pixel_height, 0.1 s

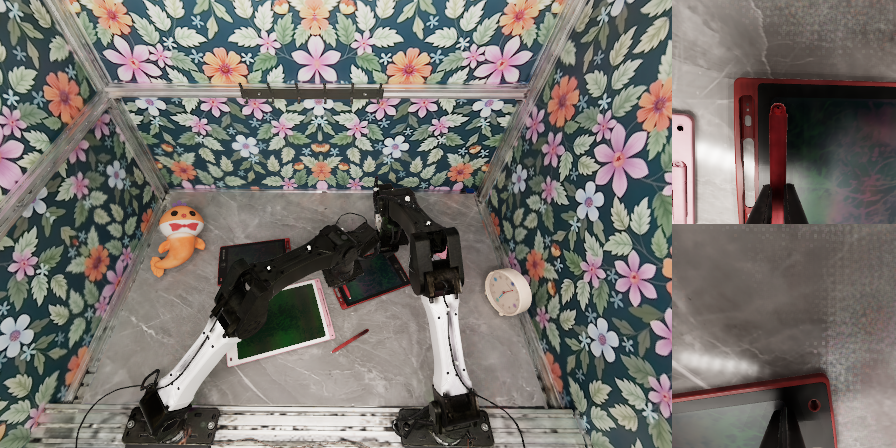R 151 881 597, 0 100 -1, 98 0 18, 0. L 12 861 496, 0 97 22, 92 -8 38, 9. Camera 898, 0 78 63, 100 0 0

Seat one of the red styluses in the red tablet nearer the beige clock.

R386255014499501500500 L342279037500500500494
